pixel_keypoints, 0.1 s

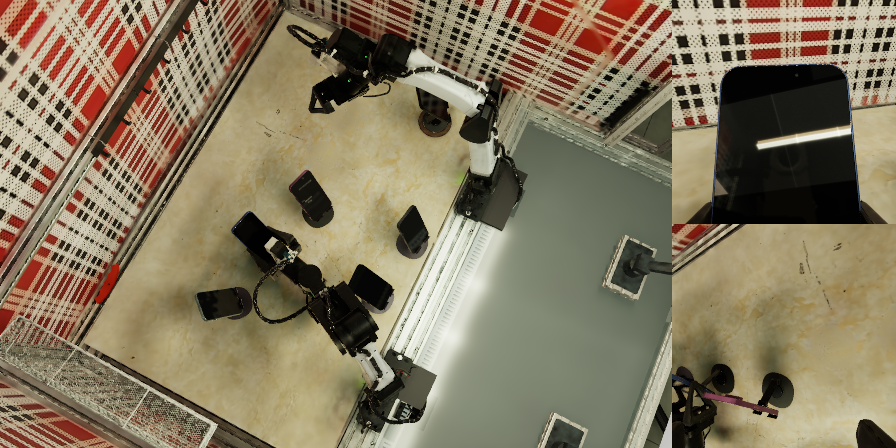R -21 -290 1385, -55 27 79, 64 -48 60, 93. L -188 44 1485, -77 -61 19, 64 -74 22, 72. Camera 1563, 0 -25 -97

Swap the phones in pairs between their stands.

R520281500474330498507303501 L462571500433515498418540503
